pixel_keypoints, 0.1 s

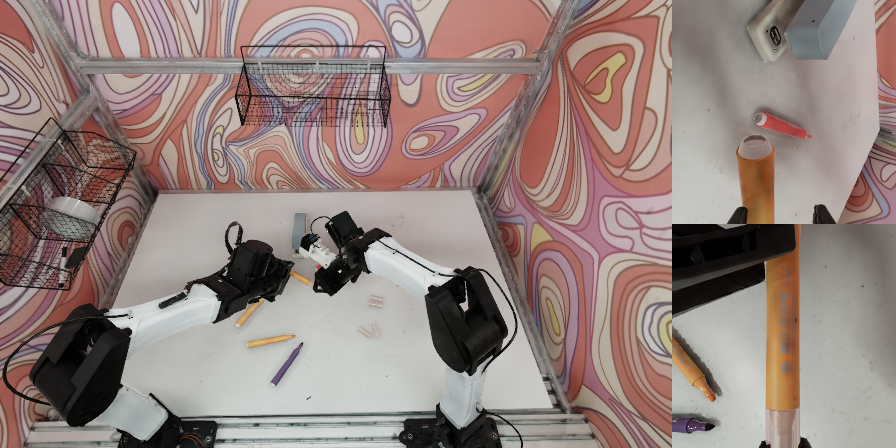R -44 157 874, -55 50 67, 56 -38 74, 14. L -122 118 892, 40 -9 91, 35 -90 -24, 29. Camera 878, 0 -63 -77

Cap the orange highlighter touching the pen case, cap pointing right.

R526565501495600503499594492 L415609439451580444439606449
